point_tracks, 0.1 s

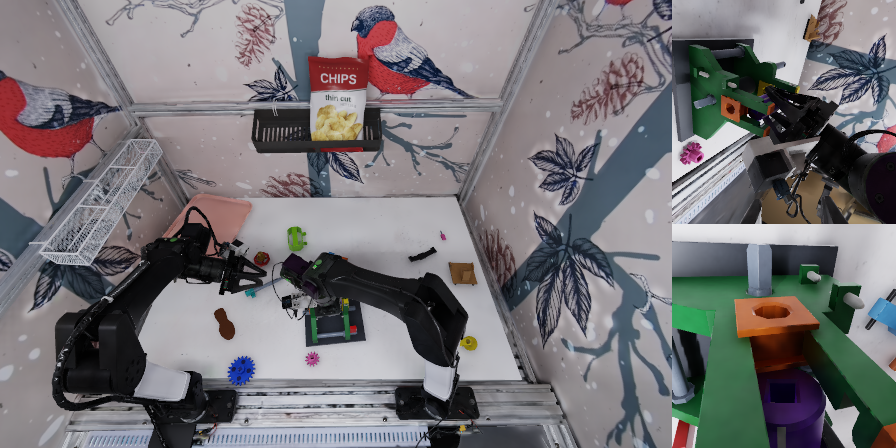R -19 217 824, 9 41 91, -14 -90 42, 32. L -198 141 754, 92 24 32, 38 -76 -53, 33. Camera 881, -1 -64 -77
0: (324.1, 292.6, 0.715)
1: (330.7, 310.5, 0.813)
2: (328.2, 292.0, 0.835)
10: (210.4, 269.6, 0.716)
11: (261.9, 271.6, 0.740)
12: (257.0, 285.1, 0.768)

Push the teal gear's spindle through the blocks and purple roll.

0: (324.0, 292.6, 0.715)
1: (329.8, 304.7, 0.820)
2: (328.9, 297.5, 0.828)
10: (210.4, 269.6, 0.716)
11: (262.0, 271.6, 0.740)
12: (257.0, 285.1, 0.769)
